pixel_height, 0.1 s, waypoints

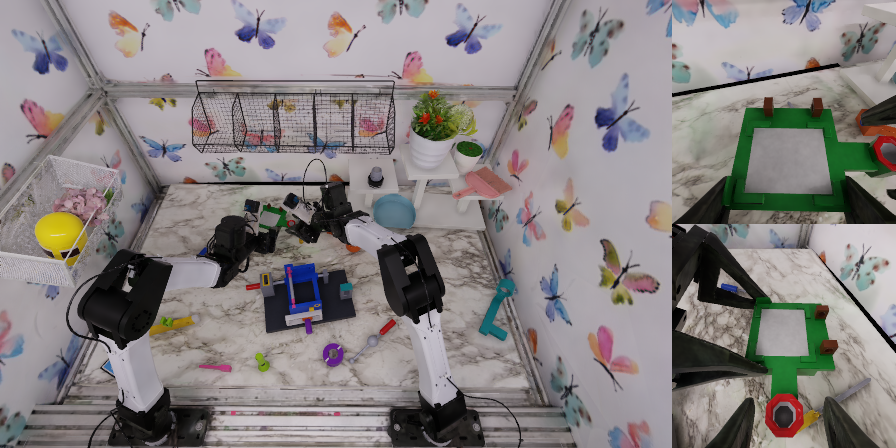R -116 751 618, -79 50 35, 32 -15 94, 49. L -200 761 613, 29 39 87, 95 -1 -31, 78. Camera 881, 1 77 63, 100 -1 0

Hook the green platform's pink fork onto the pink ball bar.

R293225125499501500501 L265227119500499501459
